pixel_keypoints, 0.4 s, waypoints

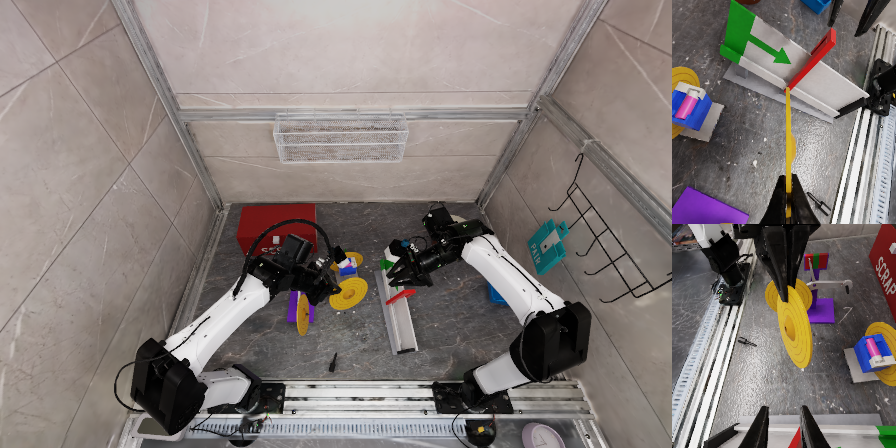R 152 147 740, -77 51 38, -8 -67 73, 24. L 0 179 755, 71 35 61, 40 51 -76, 3. Camera 901, 0 -64 -77

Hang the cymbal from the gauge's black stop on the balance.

R600551488561595488557570495 L464568506491591531487587520
